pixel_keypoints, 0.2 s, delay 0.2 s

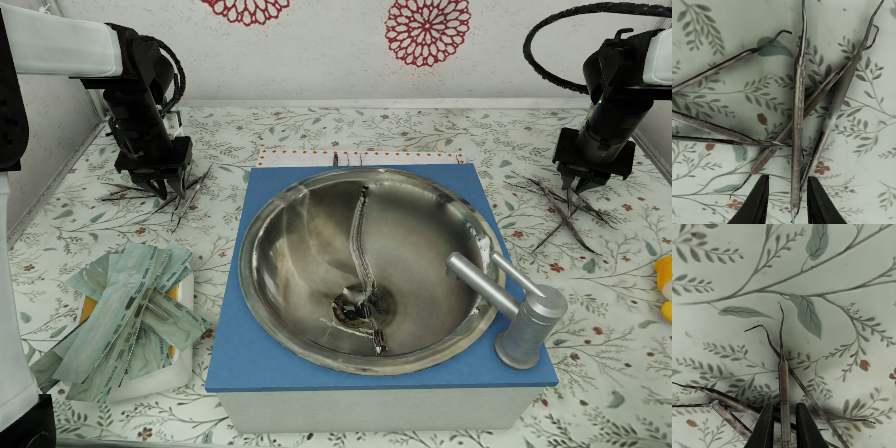R 396 -66 686, 13 50 86, 90 30 -31, 16. L -274 -54 688, 1 64 77, 100 -5 3, 26. Camera 486, -2 -70 -72

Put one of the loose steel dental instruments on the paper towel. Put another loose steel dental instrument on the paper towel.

R761373512722443508742450510 L314373516355456513326459513
